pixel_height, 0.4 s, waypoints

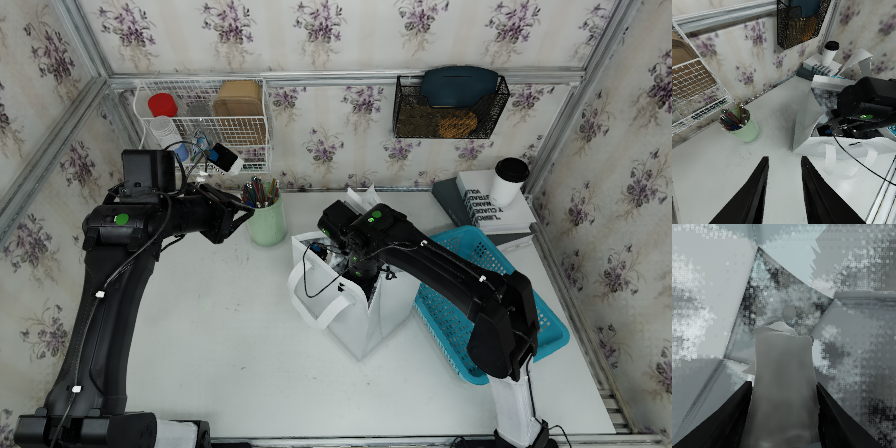R 51 729 465, 0 97 23, 37 -22 91, 59. L -172 517 485, 55 54 63, 76 -1 -65, 30. Camera 886, 0 76 65, 100 0 0

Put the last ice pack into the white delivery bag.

R362287132497504497494 L241208369500500500499
